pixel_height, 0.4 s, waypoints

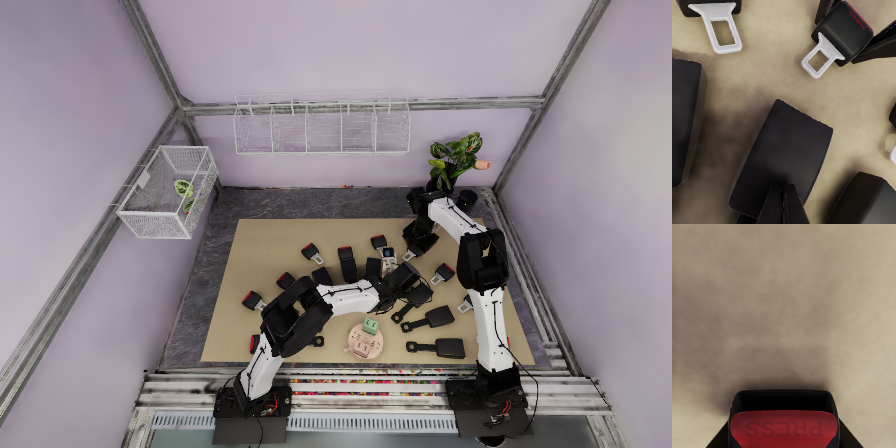R 261 891 571, -1 100 -1, 68 0 -74, 51. L 172 869 431, 32 74 59, 94 -32 -11, 0. Camera 912, -2 79 61, 100 2 0

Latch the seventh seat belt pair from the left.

R416245035501479500483 L391288020496500505500
